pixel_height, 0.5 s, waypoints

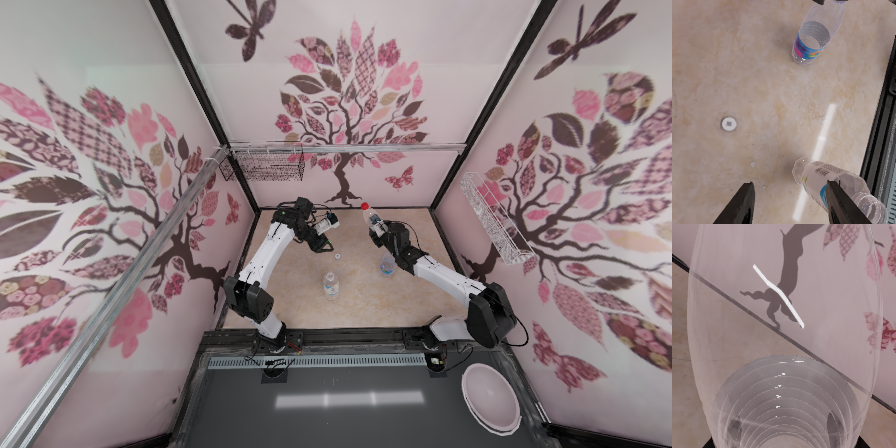R 176 651 529, -27 33 90, 82 -41 39, 59. L -38 634 420, 62 78 8, 41 -23 -88, 46. Camera 894, -1 77 64, 100 1 0

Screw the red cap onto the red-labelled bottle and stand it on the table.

R392221257489494519489 L329244262499498498501
